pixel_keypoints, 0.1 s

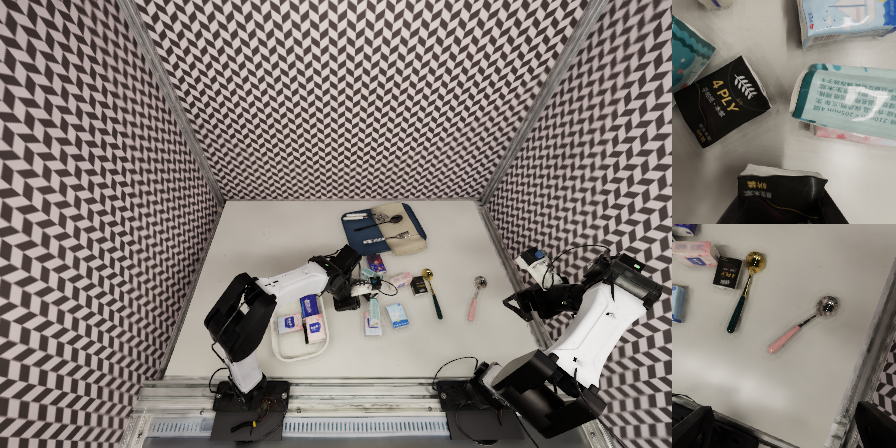R 468 181 690, -19 22 96, 92 -29 25, 89. L 53 245 870, 39 55 74, 14 76 -64, 34. Camera 885, -1 -63 -77

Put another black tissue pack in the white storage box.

R733610500669619500701596500 L490582418508617430506597424
